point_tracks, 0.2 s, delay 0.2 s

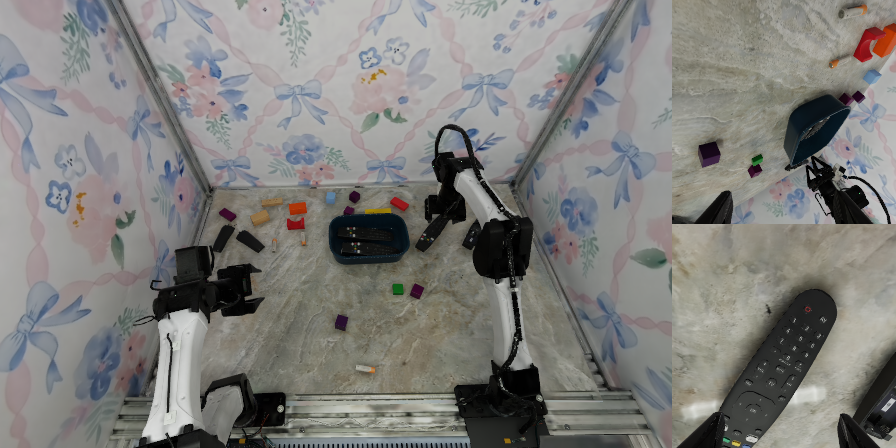R 337 -13 1023, 11 51 85, 99 4 -15, 64. L -191 148 776, 44 2 90, -13 -99 9, 62. Camera 882, -2 -61 -80
0: (448.6, 198.0, 0.921)
1: (428.0, 219.4, 1.029)
2: (455.3, 220.4, 1.016)
10: (219.0, 293.5, 0.669)
11: (255.2, 268.1, 0.780)
12: (258.9, 302.2, 0.773)

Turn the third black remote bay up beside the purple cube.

0: (449.8, 197.0, 0.919)
1: (430.0, 212.3, 1.038)
2: (454.0, 225.4, 1.006)
10: (219.0, 293.6, 0.669)
11: (255.2, 268.0, 0.780)
12: (258.9, 302.4, 0.773)
